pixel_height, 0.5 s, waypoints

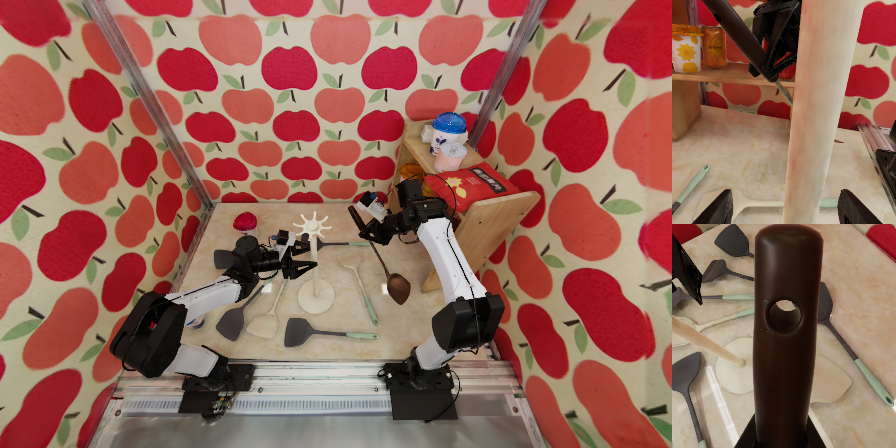R 91 608 473, -69 67 27, 50 17 85, 21. L -72 648 412, 99 2 17, 17 -9 -98, 63. Camera 903, 0 77 64, 100 0 0

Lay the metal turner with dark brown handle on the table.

R377250143446548452479 L287264261504501499506
